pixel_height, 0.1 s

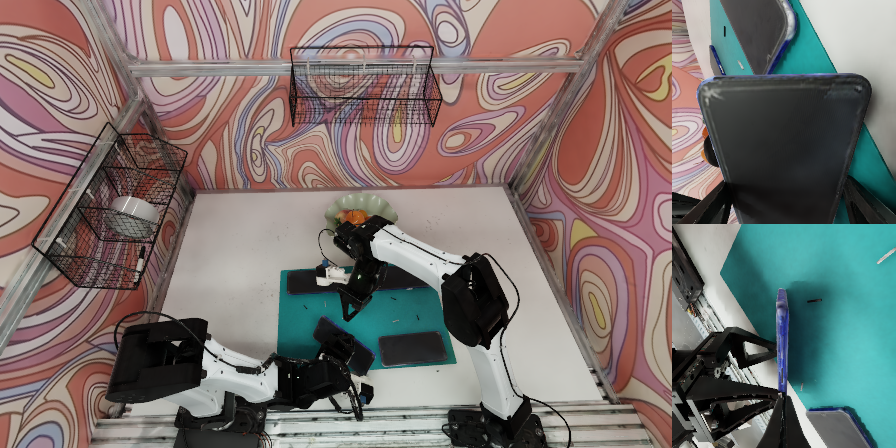R 20 785 339, -32 83 -46, 49 56 67, 1. L 12 844 279, 47 59 66, -37 81 -46, 76. Camera 888, -1 78 62, 100 1 0

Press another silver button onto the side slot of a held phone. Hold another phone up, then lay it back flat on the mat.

R347318097500500500499 L344349046500499497482
